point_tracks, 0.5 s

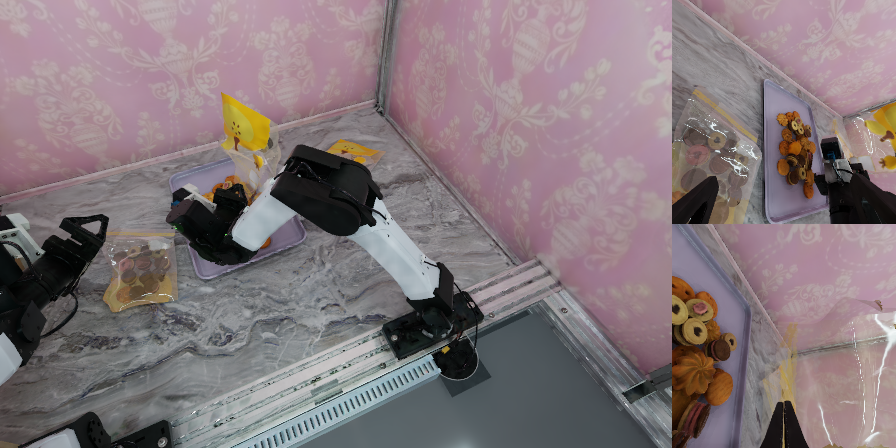R -222 -79 827, 8 -70 71, 31 -66 -69, 2. L -438 28 650, 4 -51 86, 65 -64 -41, 95. Camera 712, -1 -63 -78
0: (222.7, 226.5, 0.742)
1: (237.8, 192.9, 0.835)
2: (239.0, 185.7, 0.819)
10: (41.3, 282.9, 0.546)
11: (103.3, 218.6, 0.626)
12: (79.1, 258.9, 0.673)

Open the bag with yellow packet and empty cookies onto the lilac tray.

0: (221.0, 226.5, 0.739)
1: (236.1, 192.3, 0.831)
2: (237.2, 185.9, 0.817)
